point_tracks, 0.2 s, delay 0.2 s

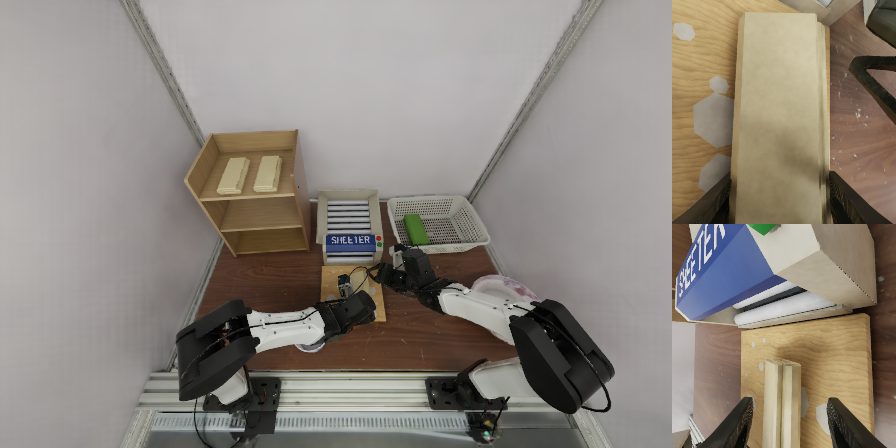R 136 174 781, -58 3 81, 73 45 51, 52. L 80 274 744, 40 11 91, 88 -32 -35, 70. Camera 795, -1 -64 -77
0: (404.2, 280.4, 0.683)
1: (368.4, 270.8, 0.763)
2: (382.0, 278.0, 0.799)
10: (347.3, 317.2, 0.634)
11: (373.2, 305.1, 0.728)
12: (347.9, 310.3, 0.759)

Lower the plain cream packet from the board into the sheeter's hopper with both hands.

0: (404.1, 280.3, 0.683)
1: (368.5, 270.8, 0.763)
2: (381.9, 277.9, 0.799)
10: (347.8, 316.4, 0.633)
11: (373.2, 304.1, 0.726)
12: (349.8, 308.7, 0.757)
